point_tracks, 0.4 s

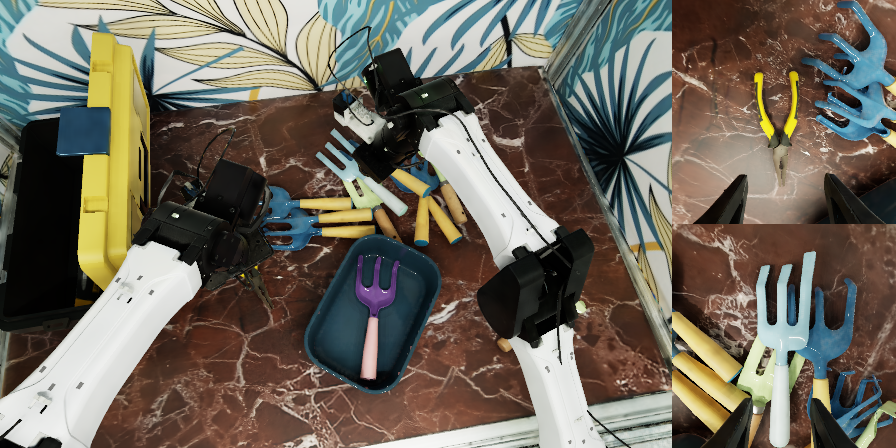R 66 -110 765, -22 14 97, 69 -68 26, 43. L -155 51 685, -5 14 99, 85 -51 12, 54. Camera 757, 0 -40 -92
0: (396.7, 139.6, 0.650)
1: (361.0, 173.6, 0.757)
2: (384.7, 150.9, 0.773)
10: (223.3, 250.3, 0.566)
11: (259.1, 243.9, 0.689)
12: (218.2, 268.2, 0.681)

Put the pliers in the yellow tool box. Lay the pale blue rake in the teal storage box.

0: (396.7, 139.6, 0.650)
1: (360.7, 173.8, 0.757)
2: (385.0, 150.7, 0.774)
10: (225.8, 253.5, 0.581)
11: (262.1, 247.6, 0.704)
12: (222.8, 273.2, 0.696)
